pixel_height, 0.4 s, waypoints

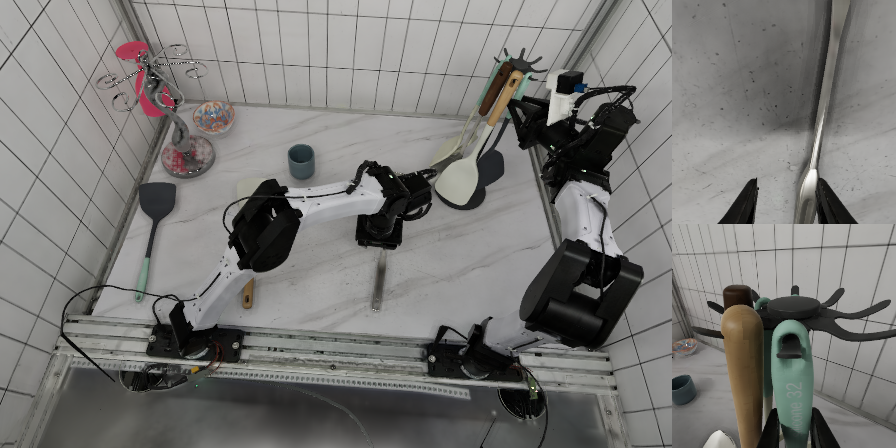R 378 528 605, -46 5 88, 89 0 46, 17. L 117 820 433, 2 100 5, 99 -1 -13, 39. Camera 867, 2 86 51, 100 -3 0

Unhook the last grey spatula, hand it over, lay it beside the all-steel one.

R526107346484501491483 L378233099516483474505
